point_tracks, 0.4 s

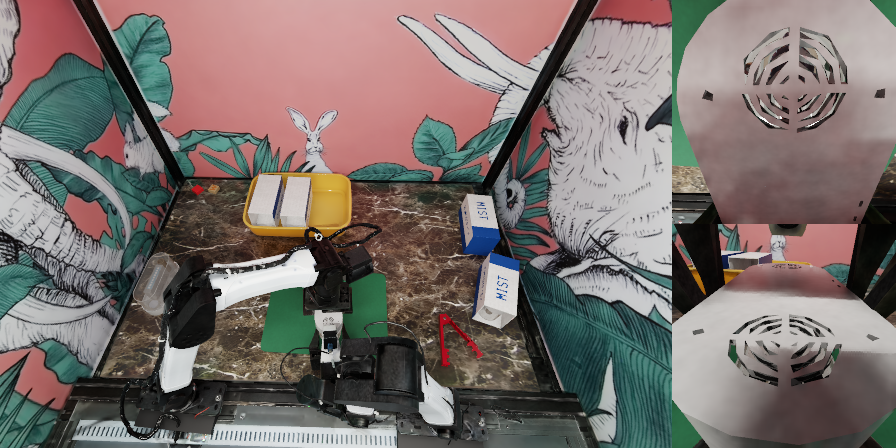R -15 278 838, -6 -69 72, 100 -6 3, 61. L -19 218 809, 1 60 80, 100 -3 2, 70. Camera 878, 0 -60 -80
0: (332.7, 377.6, 0.752)
1: (314.7, 331.3, 0.837)
2: (345.5, 329.1, 0.840)
10: (327.2, 289.3, 0.714)
11: (346.2, 309.4, 0.810)
12: (310.7, 310.8, 0.809)

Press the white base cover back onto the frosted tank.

0: (333.4, 377.7, 0.753)
1: (322.9, 331.2, 0.840)
2: (338.0, 329.9, 0.841)
10: (329.1, 292.0, 0.723)
11: (339.2, 312.4, 0.819)
12: (320.1, 313.0, 0.817)
